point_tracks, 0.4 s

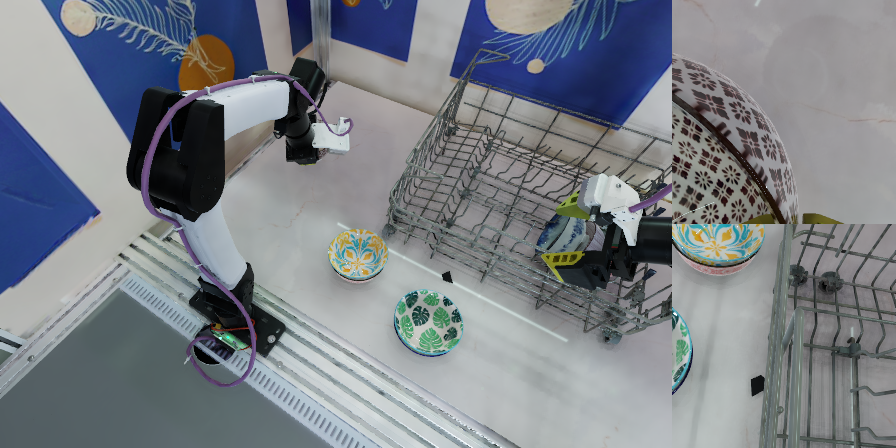R 316 15 521, -63 -4 78, 45 -83 32, 75. L -62 -157 837, 12 25 96, 3 97 -25, 5. Camera 707, -1 -58 -82
0: (669.5, 241.1, 0.428)
1: (548.4, 263.5, 0.505)
2: (565.2, 207.6, 0.536)
10: (297.7, 129.7, 0.721)
11: (309.0, 160.8, 0.834)
12: (308.9, 150.8, 0.840)

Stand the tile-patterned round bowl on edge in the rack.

0: (663.7, 267.0, 0.395)
1: (529.9, 273.7, 0.450)
2: (550.5, 208.4, 0.475)
10: (291.9, 140.2, 0.663)
11: (319.8, 164.2, 0.771)
12: (320.7, 155.1, 0.774)
